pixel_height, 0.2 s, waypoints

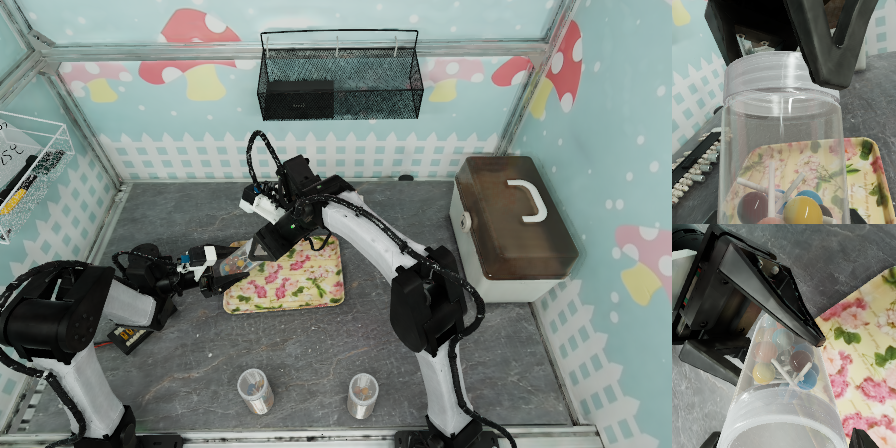R -150 668 470, -69 72 -2, 39 39 83, 55. L -205 720 469, 94 3 33, 31 28 -91, 54. Camera 864, 1 78 63, 100 -1 0

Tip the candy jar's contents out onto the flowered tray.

R261249199543456502489 L240263144500500500460
